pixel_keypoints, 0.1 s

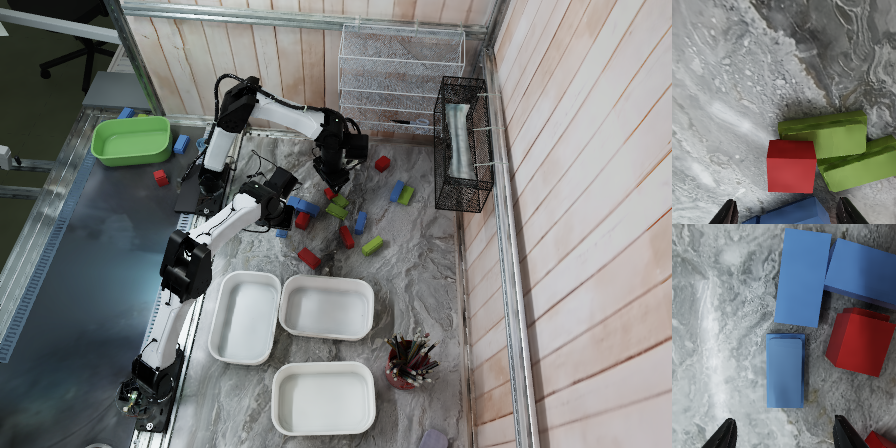R -164 -7 1355, 5 22 97, 98 16 -9, 56. L -16 -121 1427, -2 51 86, 56 72 -41, 57. Camera 1233, 0 -51 -86

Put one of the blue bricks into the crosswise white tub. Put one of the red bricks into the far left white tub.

R436481500430492500458500500 L494406501501454502488431500
